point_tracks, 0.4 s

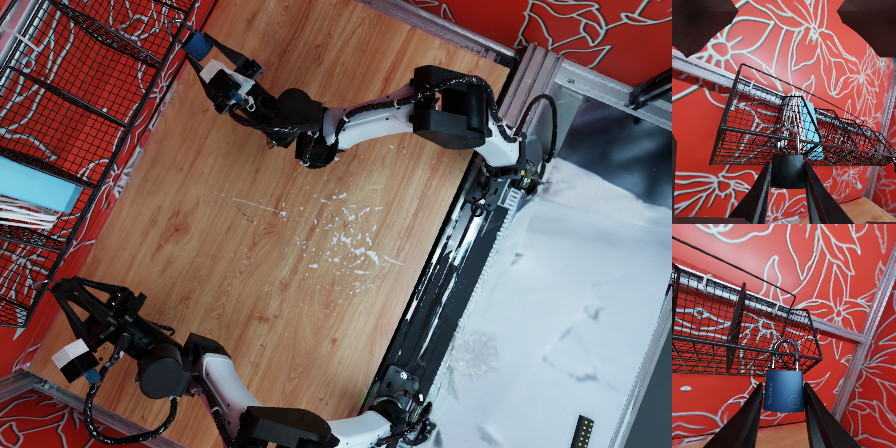R -216 -279 613, -70 -66 -27, 71 -68 -21, 39. L -403 101 578, -61 -69 -39, 79 -58 -22, 35. Camera 872, 0 -8 -100
0: (258.9, 106.1, 0.645)
1: (190.9, 65.1, 0.619)
2: (214.3, 36.8, 0.607)
10: (135.8, 336.1, 0.625)
11: (83.2, 280.9, 0.572)
12: (60.3, 300.2, 0.584)

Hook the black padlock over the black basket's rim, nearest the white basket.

0: (259.3, 107.8, 0.653)
1: (187.3, 75.0, 0.634)
2: (220.3, 33.3, 0.614)
10: (136.4, 335.5, 0.629)
11: (88.9, 275.9, 0.576)
12: (56.4, 304.8, 0.595)
